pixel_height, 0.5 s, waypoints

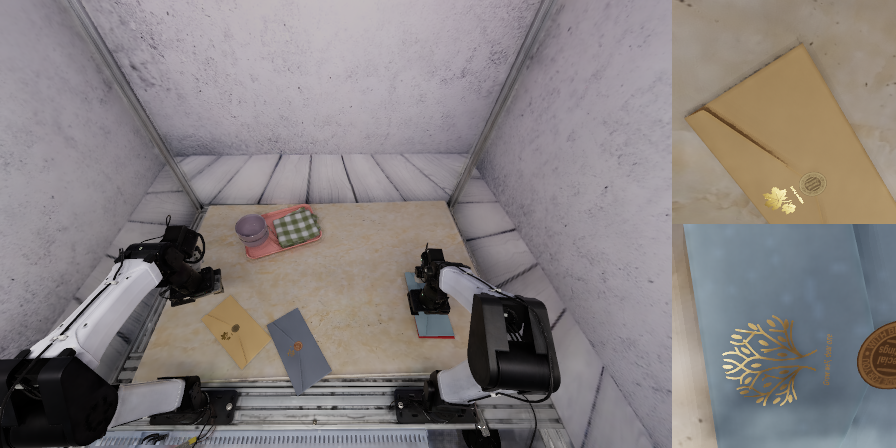R 270 769 307, 4 100 2, 100 -4 0, 59. L -372 651 310, 1 99 14, 95 -5 31, 72. Camera 802, -1 75 66, 100 1 0

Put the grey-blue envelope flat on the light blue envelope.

R401316081497486500513 L203280162511525508501
